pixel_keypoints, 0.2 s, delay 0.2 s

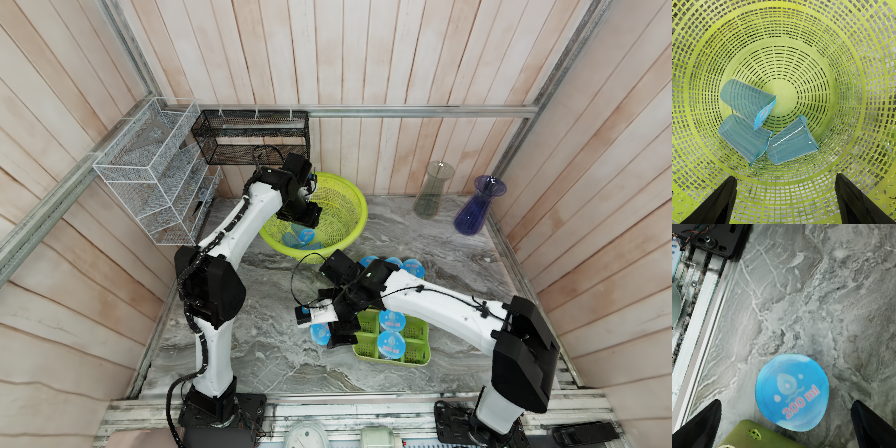R -25 255 667, -47 67 58, -29 -74 61, 92. L -93 -12 801, 16 33 93, 93 27 -25, 70. Camera 799, 0 -64 -77

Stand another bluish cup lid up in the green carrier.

R514617500496689496485619503 L457468498481494504456483498
